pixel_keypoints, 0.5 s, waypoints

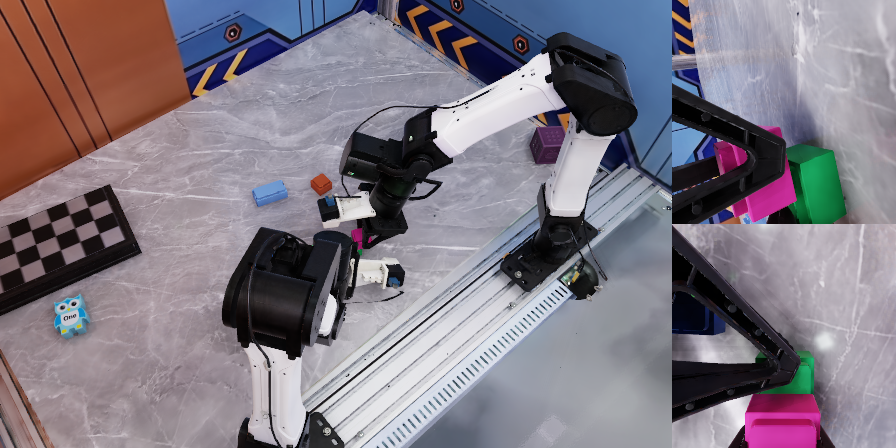R 55 22 1027, -31 61 73, -22 -79 57, 31. L 16 39 1025, 19 -42 89, -10 89 44, 0. Camera 892, 0 -58 -82

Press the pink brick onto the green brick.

R557459508537536512531509506 L496582500508541501509526501
